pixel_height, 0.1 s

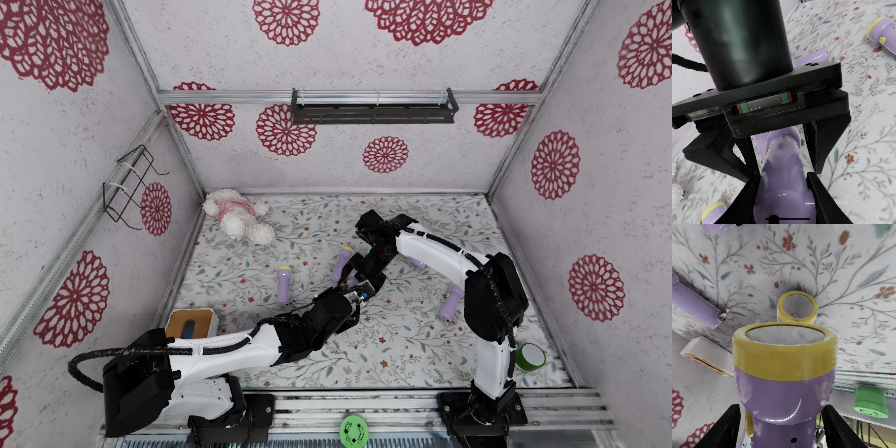R 37 751 394, -53 80 -27, 76 32 -56, 59. L 31 721 366, 44 49 76, 59 48 -65, 37. Camera 888, 0 77 64, 100 0 0

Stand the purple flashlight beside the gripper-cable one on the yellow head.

R357284159499499499501 L348295166500500500463
